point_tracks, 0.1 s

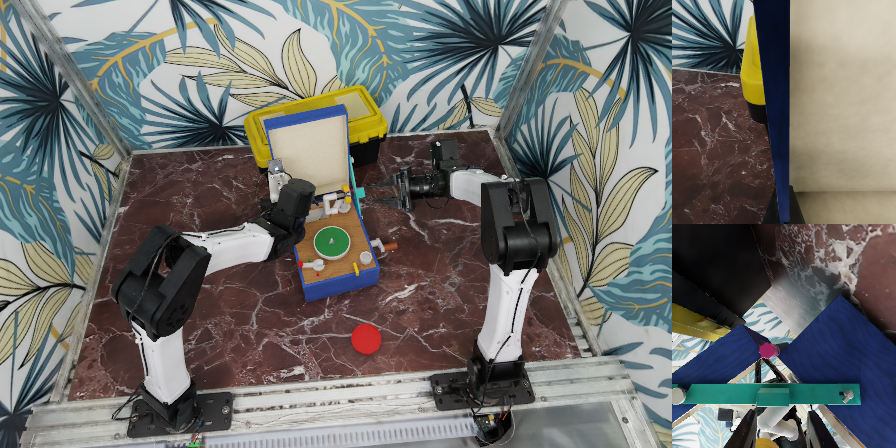R 97 -76 963, -93 8 37, 17 96 20, 35. L -134 -79 952, -23 -51 83, 96 -23 13, 4. Camera 882, -1 -55 -84
0: (425.4, 187.0, 0.919)
1: (374.2, 181.7, 0.958)
2: (377.5, 203.6, 0.969)
10: (287.0, 216.0, 0.853)
11: (285.3, 190.2, 0.954)
12: (275.5, 192.4, 0.951)

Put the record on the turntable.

0: (428.4, 185.3, 0.906)
1: (376.4, 179.9, 0.945)
2: (379.7, 201.7, 0.957)
10: (287.5, 216.7, 0.853)
11: (285.1, 191.3, 0.954)
12: (276.9, 193.0, 0.951)
